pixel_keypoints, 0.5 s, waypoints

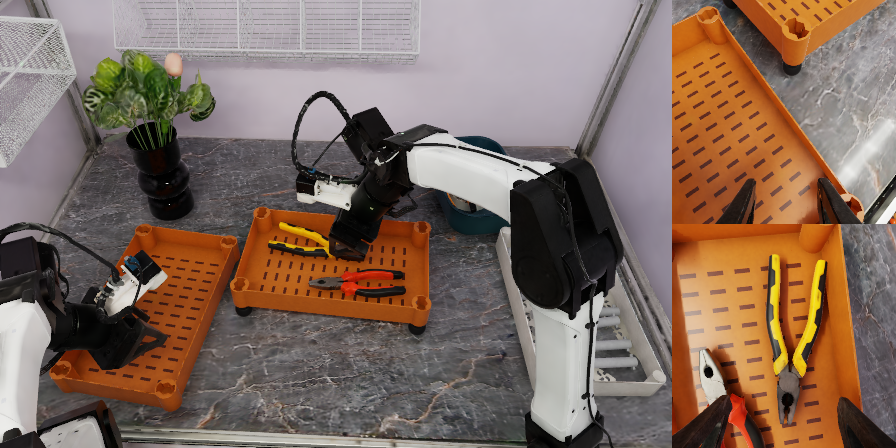R 10 14 897, -42 48 77, 27 -74 61, 75. L -274 154 771, 46 20 86, 70 51 -50, 39. Camera 768, 1 -69 -72

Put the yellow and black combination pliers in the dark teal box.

R521453516480536518497470517 L242653500326677498303638501
